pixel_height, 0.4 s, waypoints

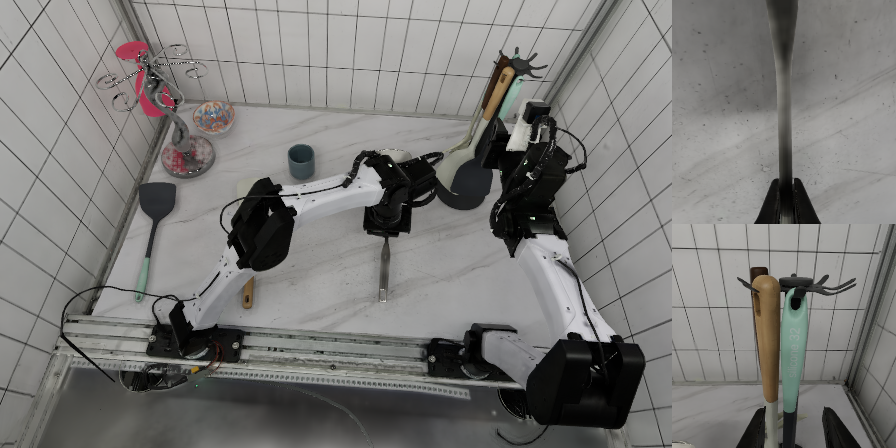R 351 537 553, 11 1 99, 99 -3 -11, 35. L 142 791 450, 13 99 10, 98 -12 -14, 8. Camera 867, 2 86 51, 100 -3 0

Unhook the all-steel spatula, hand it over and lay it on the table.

R509124333501500500500 L383240056492506516492
